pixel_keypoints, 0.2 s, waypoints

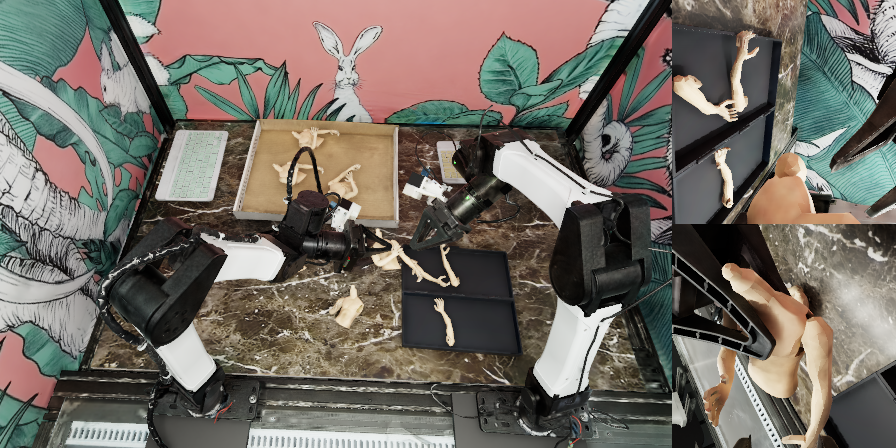R 160 38 770, -68 64 35, 53 11 84, 29. L 92 54 801, 95 12 30, 31 -58 -75, 30. Camera 831, -1 -54 -84

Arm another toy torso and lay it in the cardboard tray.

R639473461587539492597536483 L487536503546543516541550488
